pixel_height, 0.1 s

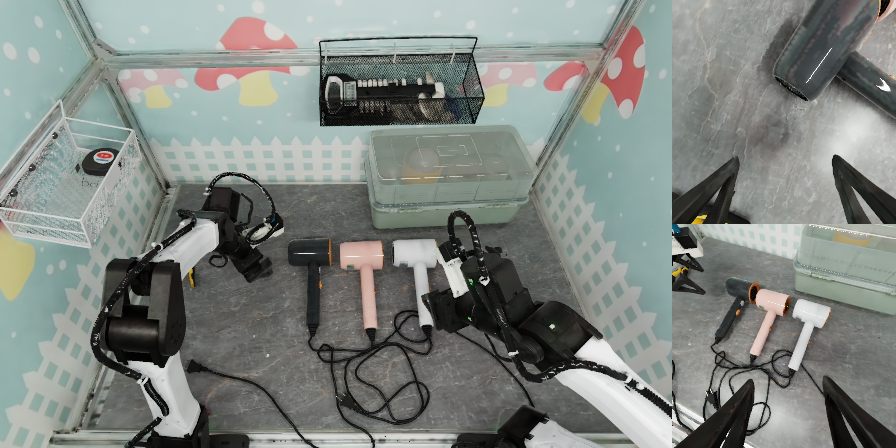R 199 661 358, -27 71 65, 92 0 39, 64. L -196 809 536, 28 91 30, 58 9 -81, 93. Camera 893, 0 78 62, 100 0 0

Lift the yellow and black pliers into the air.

R442293231500500500501 L249251099519472490501
